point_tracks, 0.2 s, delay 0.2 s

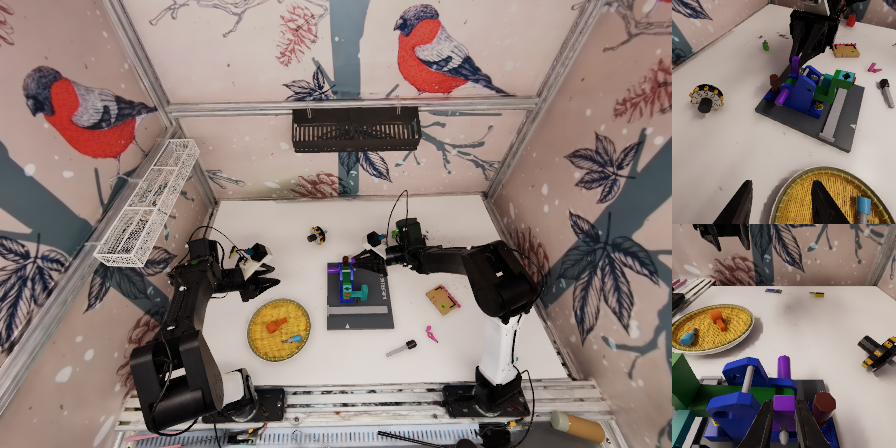R 62 117 897, -96 20 22, -1 -76 65, 13. L -172 141 791, 77 2 63, 45 67 -58, 40. Camera 883, -1 -64 -77
0: (395.1, 255.1, 0.871)
1: (356.5, 266.5, 0.886)
2: (355.8, 257.4, 0.908)
10: (228.4, 280.3, 0.715)
11: (276.6, 284.8, 0.774)
12: (269.3, 267.6, 0.809)

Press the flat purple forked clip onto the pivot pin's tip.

0: (393.6, 257.2, 0.880)
1: (355.5, 267.7, 0.900)
2: (355.0, 260.5, 0.916)
10: (228.4, 280.4, 0.715)
11: (276.6, 284.9, 0.774)
12: (269.3, 267.6, 0.809)
